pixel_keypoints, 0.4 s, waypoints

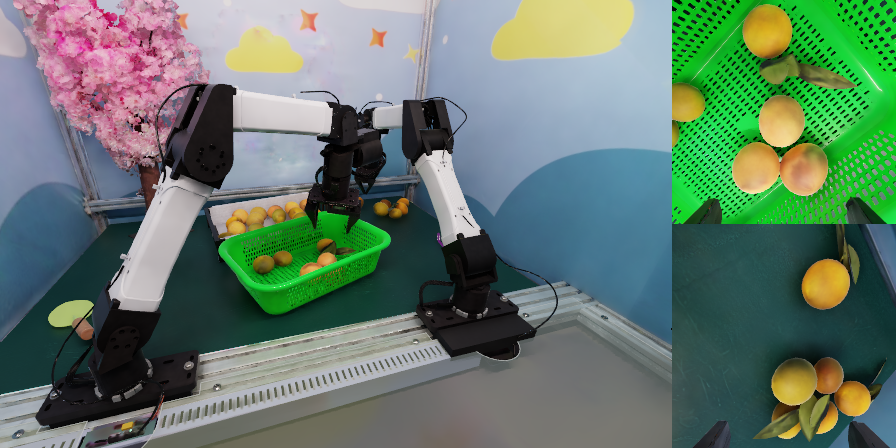R 113 -137 1052, 4 66 75, 40 -69 60, 65. L -10 4 703, -9 77 63, 99 14 -3, 72. Camera 432, 0 -91 -40

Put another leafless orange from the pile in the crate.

R537402513533456513539436507 L504450515517521512475509508
